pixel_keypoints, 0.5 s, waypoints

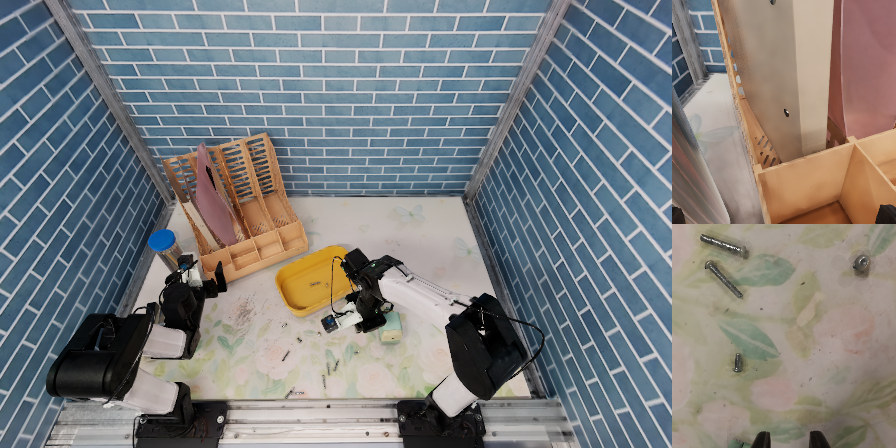R 56 268 841, -20 70 69, -44 -69 57, 22. L -382 124 908, -13 -62 77, 99 -8 11, 93. Camera 901, 1 -63 -77

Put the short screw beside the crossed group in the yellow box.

R535641509528689504518663509
